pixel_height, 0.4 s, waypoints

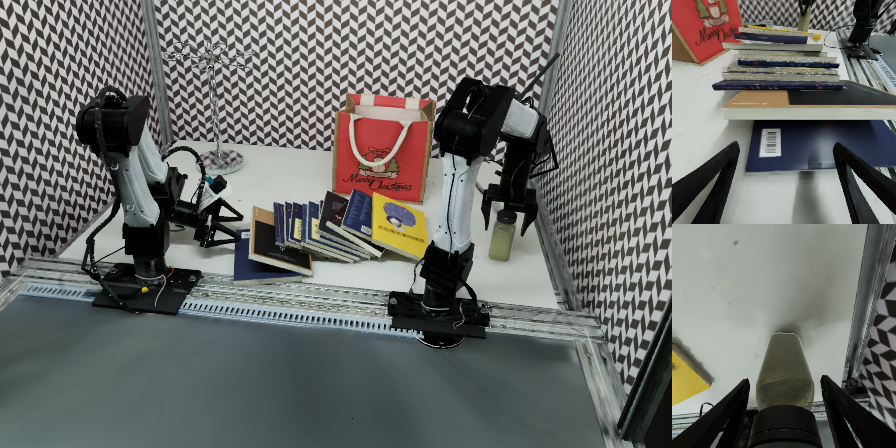R 387 653 1065, 0 100 0, 96 0 -29, 71. L -226 684 1103, 94 34 7, 8 -2 -100, 93. Camera 733, 1 52 85, 100 -1 0

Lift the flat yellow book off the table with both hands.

R504229075501500501467 L236228048500500501501
